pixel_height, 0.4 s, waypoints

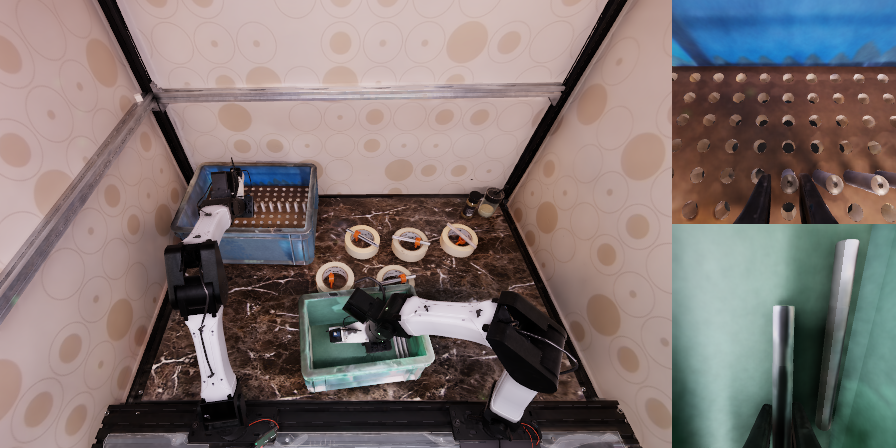R 86 866 330, -14 97 22, -13 -23 96, 11. L -300 765 719, 0 70 72, 100 0 -1, 22. Camera 886, 0 77 64, 100 0 0

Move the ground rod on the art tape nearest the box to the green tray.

R368335014503499498489 L246206114500500500499
